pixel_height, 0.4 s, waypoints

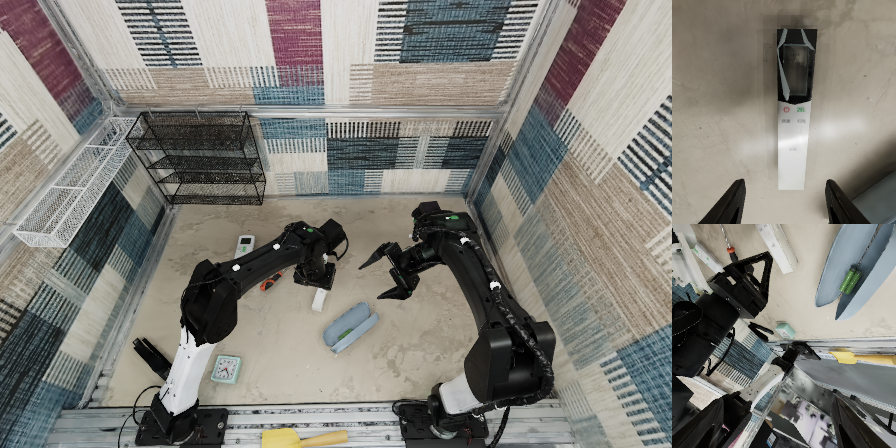R 80 652 366, -74 67 -7, 53 52 -68, 76. L -63 815 447, 3 100 7, 97 -1 -23, 57. Camera 890, -1 77 64, 100 1 0

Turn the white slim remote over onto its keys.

R374281238500500500501 L319287074499500502499
